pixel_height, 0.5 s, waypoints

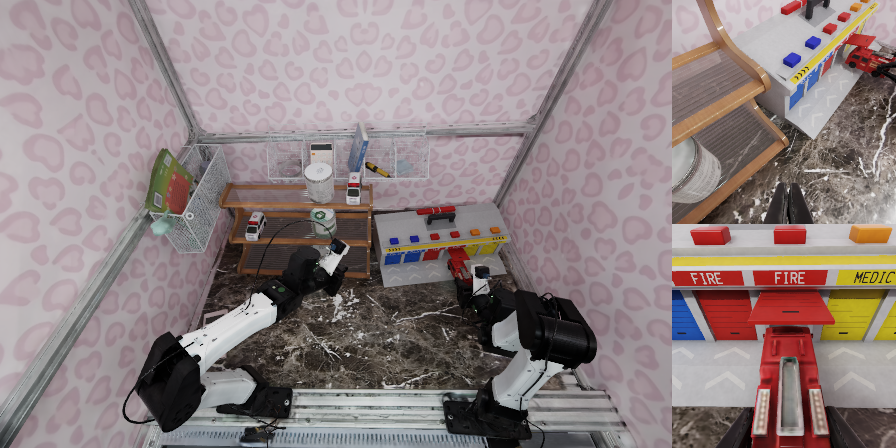R 386 834 483, -10 30 95, 99 0 11, 41. L -13 693 449, 64 49 59, 69 -1 -73, 0. Camera 898, -4 74 67, 100 5 0

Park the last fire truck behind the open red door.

R462274055498502500459 L344268205500500500500
